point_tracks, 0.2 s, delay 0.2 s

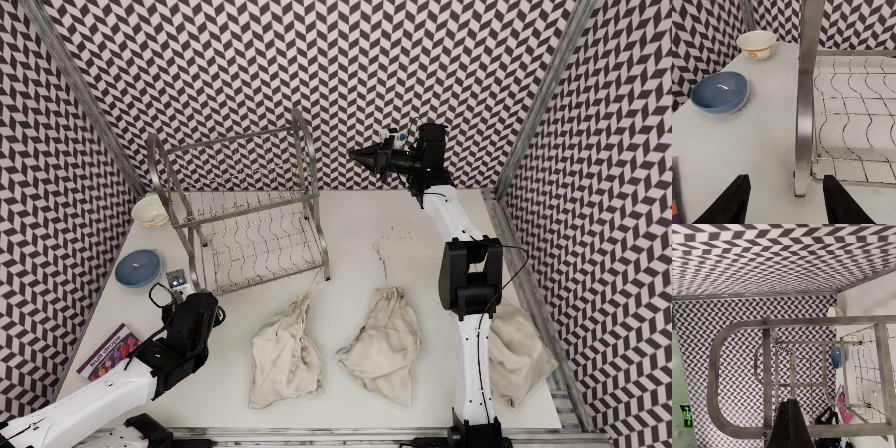R 44 -167 902, -96 -20 20, 2 66 75, 0. L -323 165 843, -34 -37 87, 93 -28 25, 50. Camera 889, -1 -63 -78
0: (404.2, 162.6, 0.878)
1: (354.4, 150.8, 0.894)
2: (354.2, 157.5, 0.909)
10: (192.6, 330.5, 0.739)
11: (207.8, 292.8, 0.852)
12: (176.0, 302.9, 0.835)

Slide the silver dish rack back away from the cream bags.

0: (404.2, 162.7, 0.878)
1: (354.4, 150.8, 0.894)
2: (354.2, 157.5, 0.909)
10: (194.4, 324.6, 0.753)
11: (212.0, 287.9, 0.865)
12: (180.7, 296.4, 0.850)
